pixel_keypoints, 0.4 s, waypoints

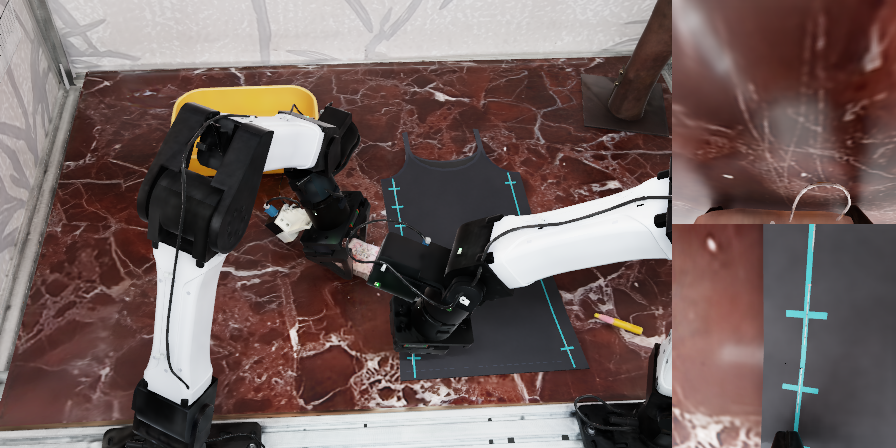R 107 165 957, -18 50 85, 98 5 17, 1. L 24 47 1059, 35 67 66, 35 -74 57, 60. Camera 883, 0 -61 -79

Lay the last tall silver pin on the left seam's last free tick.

R605627500573679500584679499 L487465500522524495509570505
